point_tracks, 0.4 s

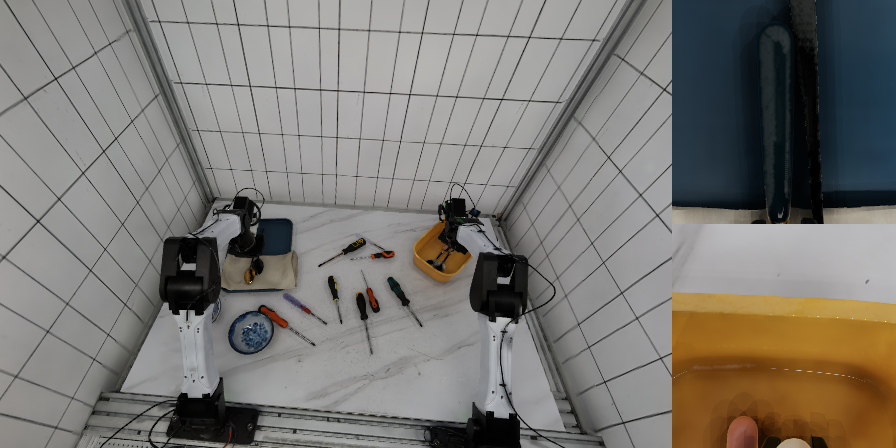R 430 68 1067, 41 24 88, 72 51 -48, 14. L -278 103 1018, -1 47 88, 100 0 1, 16. Camera 857, 2 -67 -74
0: (455.9, 236.1, 0.962)
1: (453.8, 240.6, 1.075)
2: (462.4, 245.8, 1.059)
10: (244.0, 239.5, 0.911)
11: (258.7, 254.5, 1.018)
12: (247.9, 254.5, 1.018)

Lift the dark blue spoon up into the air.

0: (455.3, 238.0, 0.965)
1: (455.7, 243.4, 1.074)
2: (460.9, 246.4, 1.065)
10: (243.4, 242.6, 0.915)
11: (257.8, 258.1, 1.020)
12: (247.1, 258.1, 1.019)
